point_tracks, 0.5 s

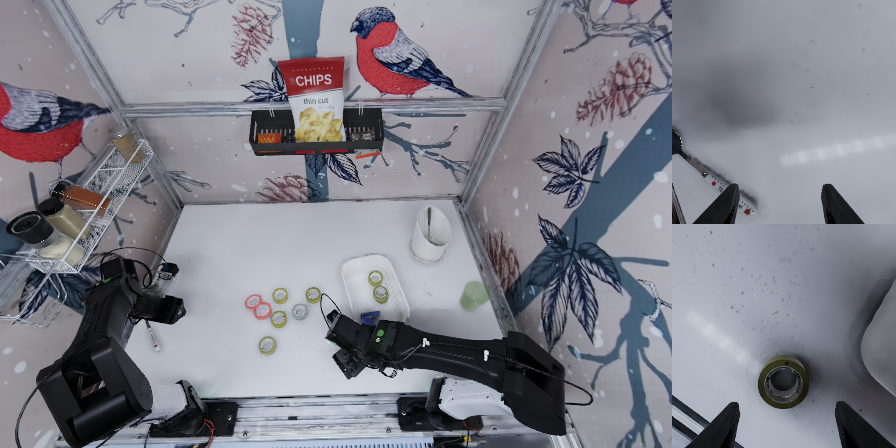R 42 341 793, -20 42 89, 76 -51 41, 65. L -456 242 835, 7 40 91, 98 13 -13, 55. Camera 886, -1 -64 -77
0: (365.0, 350.9, 0.687)
1: (339.8, 364.2, 0.776)
2: (363.5, 342.1, 0.811)
10: (143.9, 304.4, 0.725)
11: (184.5, 313.4, 0.830)
12: (159.8, 308.8, 0.839)

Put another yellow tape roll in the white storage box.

0: (361.5, 355.0, 0.713)
1: (336.6, 366.5, 0.802)
2: (359.4, 345.2, 0.837)
10: (143.8, 304.4, 0.725)
11: (184.6, 313.4, 0.830)
12: (159.5, 308.9, 0.839)
